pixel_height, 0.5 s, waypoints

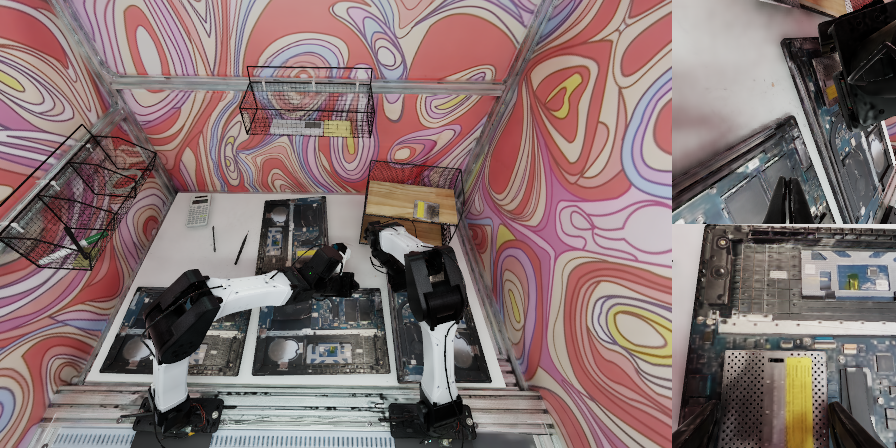R 234 814 453, 57 82 0, -2 2 -100, 78. L 60 767 400, 68 67 29, 73 -59 -34, 0. Camera 846, 0 77 64, 100 -1 0

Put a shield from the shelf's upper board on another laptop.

R408278031500500500514 L355286079500500500500
